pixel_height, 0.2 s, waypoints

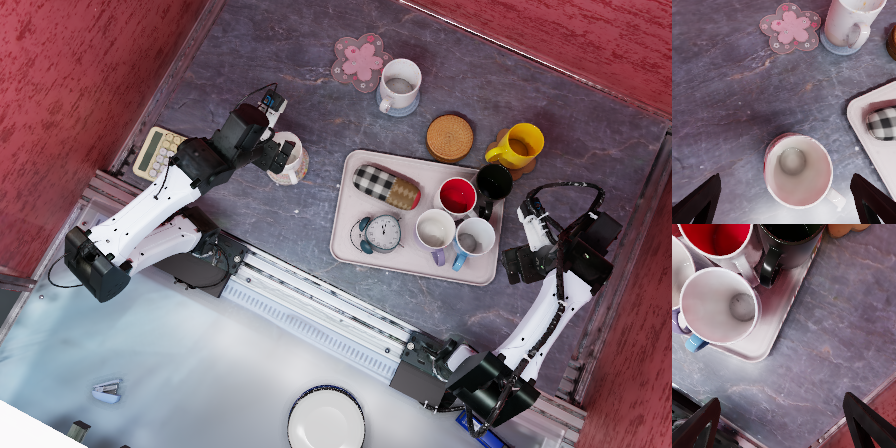R 380 1117 157, -7 97 24, 96 0 28, 94. L -132 1113 406, 36 77 52, 83 -1 -56, 95. Camera 1299, 0 98 19, 100 0 0

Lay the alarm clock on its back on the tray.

R528255181500501500501 L257127181493497506499
